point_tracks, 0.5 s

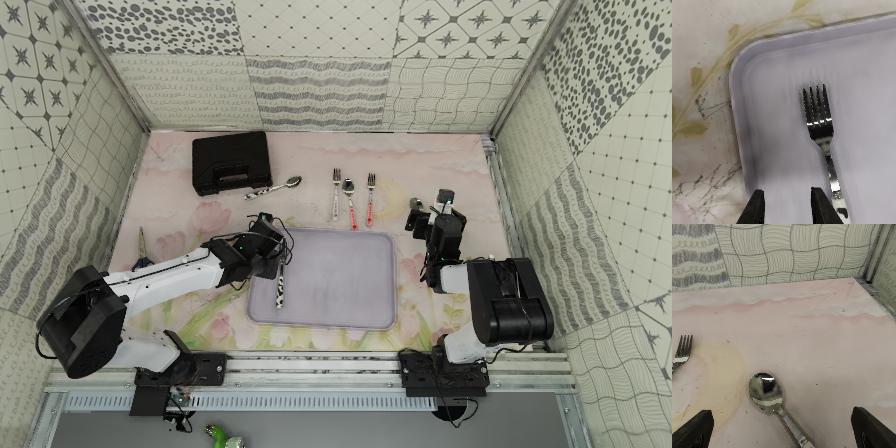R 257 -38 974, 10 -64 76, 99 12 -3, 87. L -182 89 933, 6 2 100, 98 20 -6, 28. Camera 929, 2 -48 -88
0: (437.6, 240.3, 0.883)
1: (412.4, 207.5, 0.976)
2: (452.8, 212.3, 0.973)
10: (251.0, 262.8, 0.813)
11: (273.7, 260.8, 0.932)
12: (255.6, 257.0, 0.934)

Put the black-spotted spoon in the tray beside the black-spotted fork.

0: (437.6, 240.2, 0.883)
1: (412.5, 207.4, 0.976)
2: (452.8, 212.2, 0.973)
10: (237.0, 227.1, 0.843)
11: (265.3, 234.6, 0.956)
12: (252.1, 223.1, 0.965)
